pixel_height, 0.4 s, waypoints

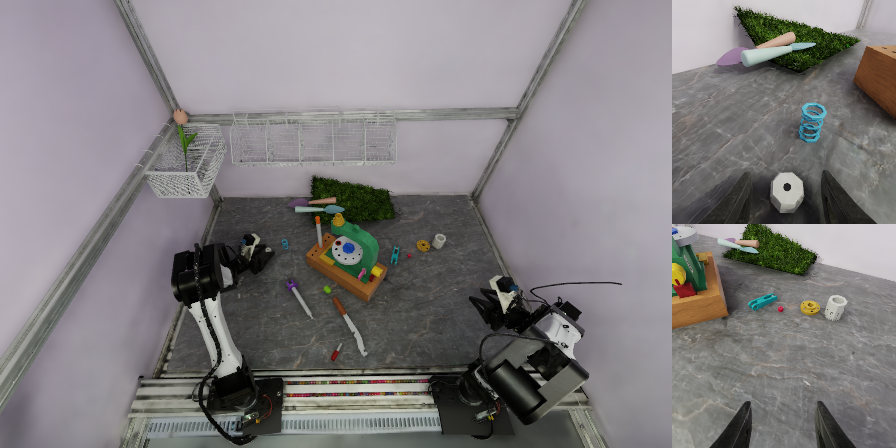R 415 758 341, -47 42 78, 86 0 52, 42. L -263 868 574, 67 26 69, 72 -3 -69, 47. Camera 888, 0 78 63, 100 0 0

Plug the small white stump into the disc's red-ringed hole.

R479296130500500500501 L267250022501500500495
